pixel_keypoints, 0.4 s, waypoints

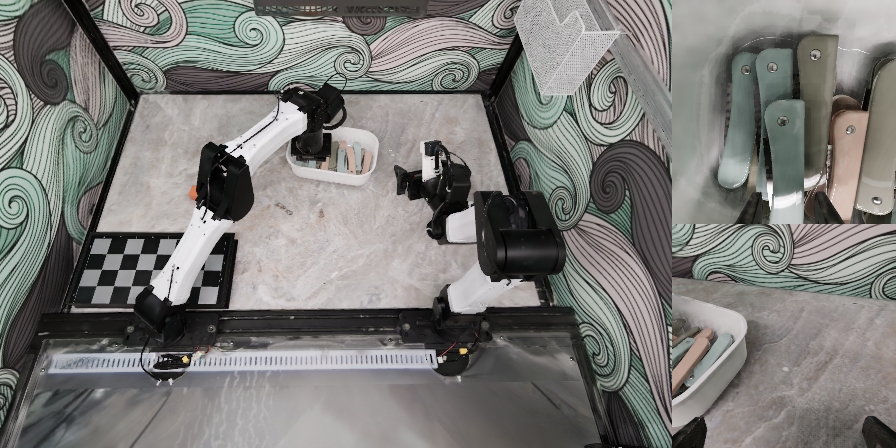R 200 -148 920, -26 -67 70, 96 -22 14, 93. L -65 -178 998, -4 27 96, 100 3 3, 31. Camera 847, 1 -47 -88

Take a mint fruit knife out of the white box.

R600456500 L474373508485406506469405507
